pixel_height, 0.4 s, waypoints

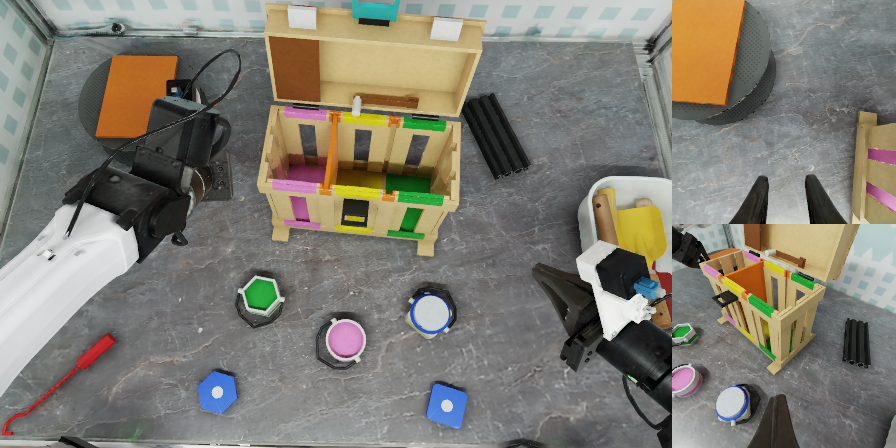R 231 520 120, -54 40 74, 80 -2 60, 0. L -195 602 302, -9 79 60, 100 6 7, 25. Camera 729, -1 94 33, 100 1 0

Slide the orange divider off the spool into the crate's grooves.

R545276208500500500500 L185119132505490505488
